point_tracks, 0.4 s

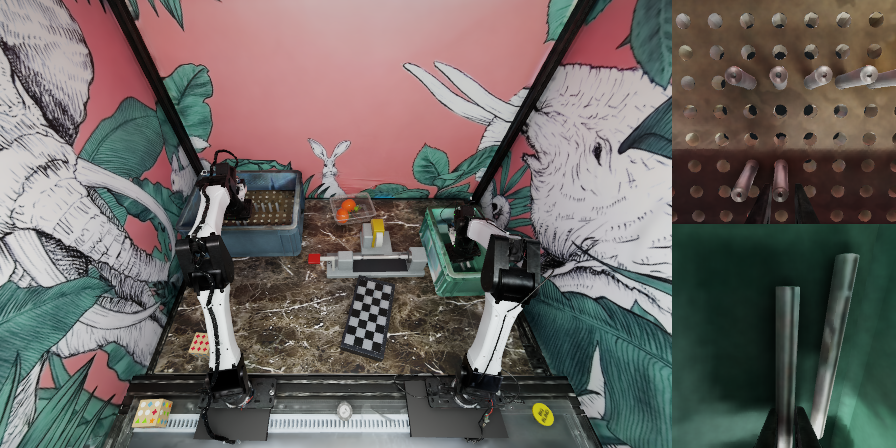R 458 133 1005, 28 53 80, 96 -22 -18, 11. L -333 -22 981, -1 35 94, 100 -1 1, 17. Camera 879, 0 -64 -77
0: (463.5, 244.7, 0.909)
1: (455.9, 260.9, 1.008)
2: (464.6, 259.3, 1.002)
10: (231.9, 203.9, 0.869)
11: (248.6, 217.8, 0.982)
12: (238.3, 217.8, 0.981)

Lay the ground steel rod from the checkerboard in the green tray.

0: (463.5, 244.6, 0.917)
1: (458.0, 259.3, 1.016)
2: (463.7, 258.3, 1.012)
10: (234.2, 207.1, 0.886)
11: (250.5, 220.7, 0.998)
12: (240.1, 220.8, 0.998)
